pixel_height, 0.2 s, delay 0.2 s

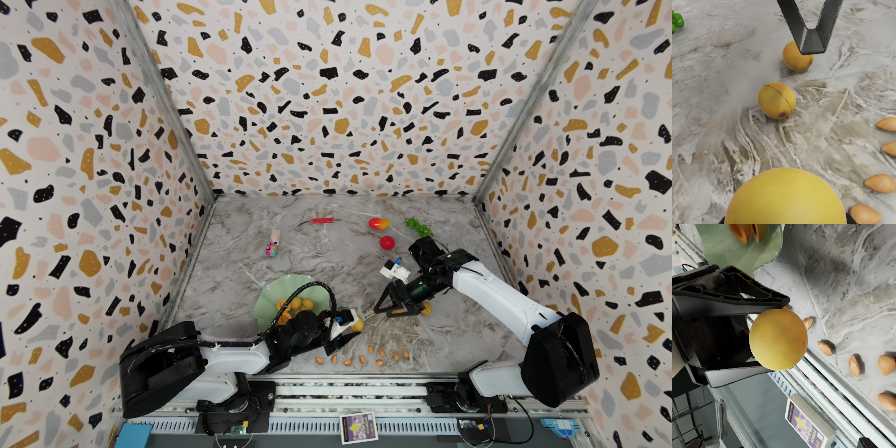R 139 713 307, -74 62 -25, 61 78 14, 65. L 55 775 292, 85 36 39, 37 11 -92, 45. Camera 876, 1 76 65, 100 -1 0

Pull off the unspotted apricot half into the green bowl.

R374312160500497506501 L354325117504502493498
